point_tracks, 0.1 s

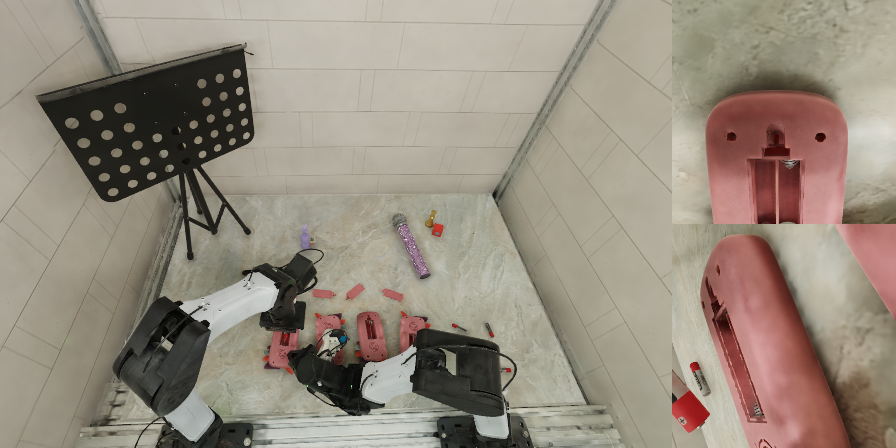R -107 328 851, -64 -8 77, 39 82 41, 0. L -126 258 865, -3 58 82, 100 5 0, 9. Camera 902, 3 -63 -78
0: (322.2, 376.1, 0.759)
1: (291.1, 353.1, 0.846)
2: (294.6, 358.4, 0.855)
10: (281.5, 308.2, 0.767)
11: (292.1, 326.4, 0.865)
12: (280.5, 325.8, 0.865)

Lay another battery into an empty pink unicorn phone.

0: (322.6, 376.6, 0.761)
1: (292.3, 354.2, 0.850)
2: (296.0, 359.5, 0.858)
10: (282.2, 310.8, 0.779)
11: (291.4, 328.7, 0.876)
12: (283.6, 328.3, 0.876)
